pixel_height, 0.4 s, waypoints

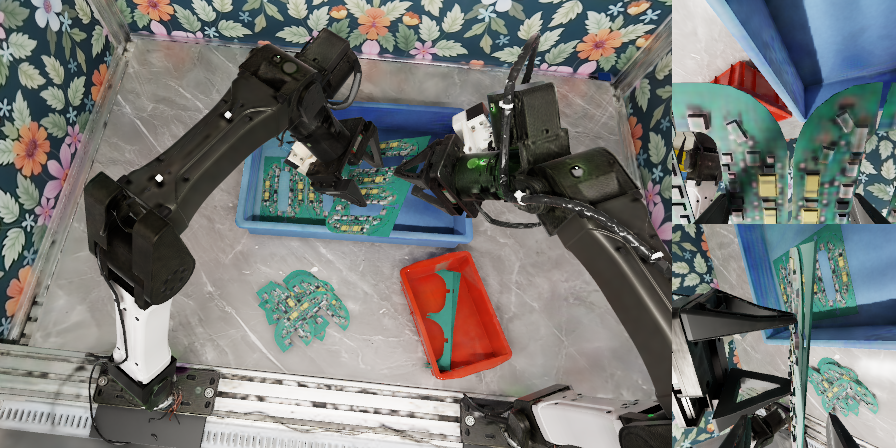R 118 568 305, -65 69 32, 64 72 -26, 39. L 59 621 330, 60 76 -23, 39 -3 92, 68. Camera 824, 2 92 38, 100 -2 0

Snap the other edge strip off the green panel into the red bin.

R407180249499501499483 L367181203500500500496
